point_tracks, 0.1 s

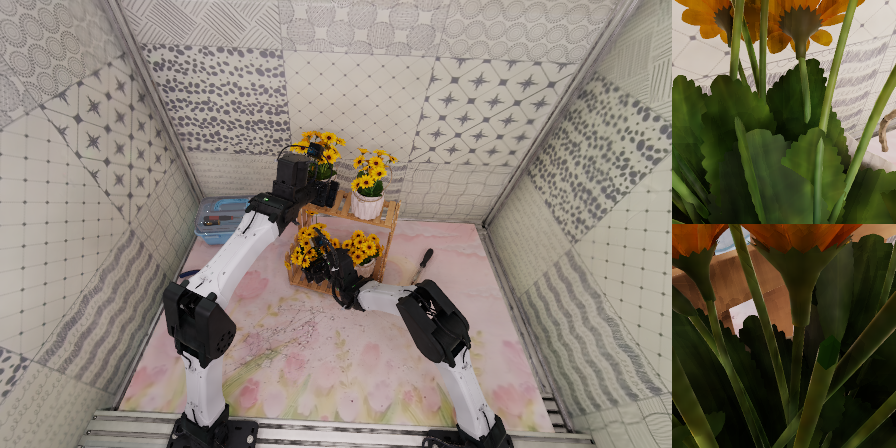R -72 110 935, -55 -33 77, 81 -42 40, 87. L -40 -117 784, 36 -37 85, 91 32 -25, 89. Camera 857, 3 -66 -75
0: (334.0, 273.7, 0.843)
1: (300.4, 264.8, 0.913)
2: (327.6, 249.7, 0.956)
10: (301.7, 194.0, 0.681)
11: (339.7, 187.5, 0.770)
12: (304.5, 176.5, 0.797)

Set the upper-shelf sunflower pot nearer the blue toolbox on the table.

0: (334.0, 273.7, 0.843)
1: (302.7, 263.5, 0.917)
2: (325.5, 250.9, 0.953)
10: (301.3, 193.8, 0.678)
11: (336.3, 186.1, 0.769)
12: (306.9, 177.1, 0.791)
